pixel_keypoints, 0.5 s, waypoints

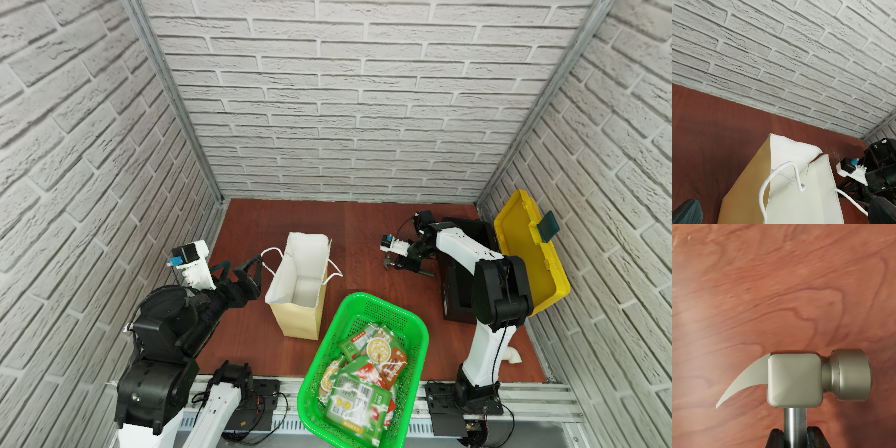R 216 143 949, -42 49 77, 35 -69 63, 10. L -199 84 568, 27 -60 76, 88 -18 -45, 88. Camera 890, 2 -63 -78

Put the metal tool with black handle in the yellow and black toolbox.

R613535357588552400593548387 L370631500
